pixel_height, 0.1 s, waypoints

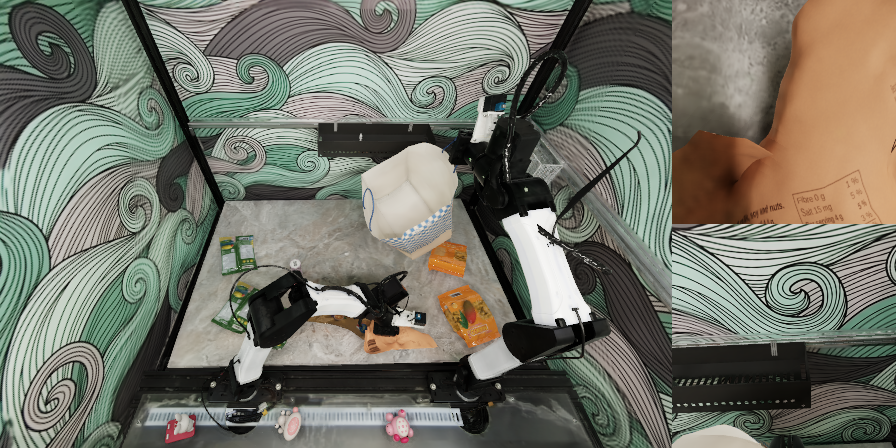R 306 353 592, -2 10 99, 100 5 2, 3. L 191 850 314, 52 86 -1, -20 11 -97, 30. Camera 887, 0 76 65, 100 0 0

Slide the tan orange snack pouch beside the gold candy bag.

R463134534500501500497 L390331030497500507499
